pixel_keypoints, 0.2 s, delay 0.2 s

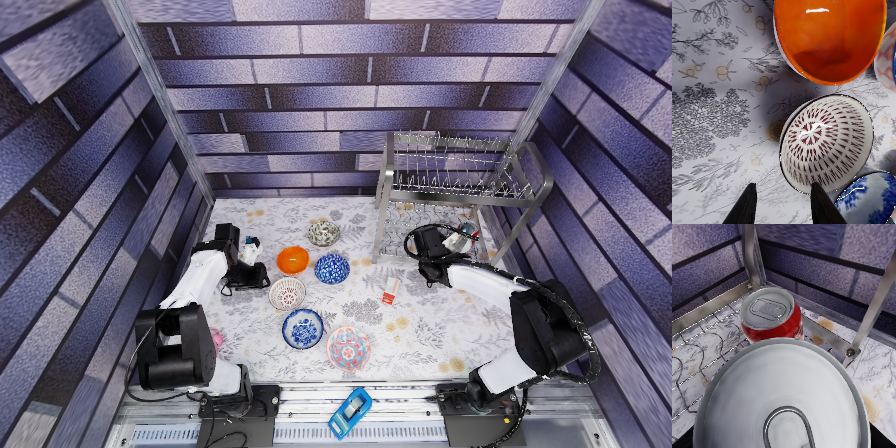R 364 72 888, 65 -21 73, 65 64 -40, 75. L -221 176 859, 31 44 84, 95 -12 -29, 37. Camera 884, -1 -64 -77

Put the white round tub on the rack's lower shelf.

R592533547594512544610525565 L408577535440595529422596530
